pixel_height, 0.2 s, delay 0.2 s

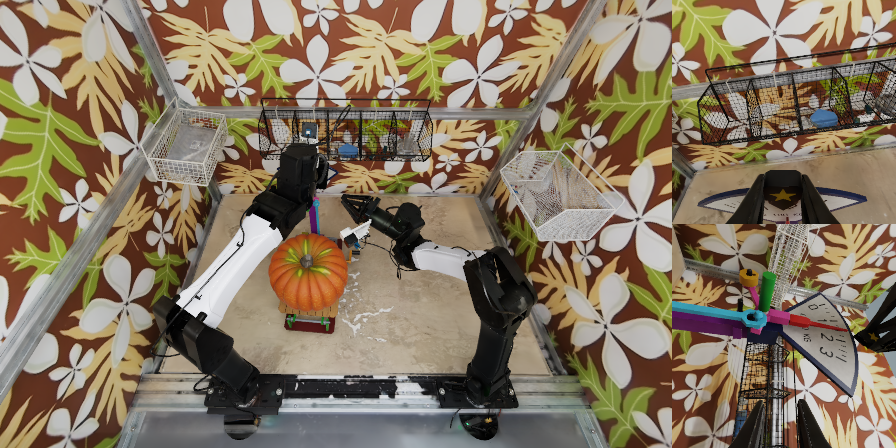R 30 581 556, -83 -17 52, 2 -96 -28, 24. L -65 443 569, 4 22 98, 99 12 -7, 25. Camera 881, 0 78 63, 100 0 0

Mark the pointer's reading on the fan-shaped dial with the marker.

R346200300500500500499 L311152452508502497475
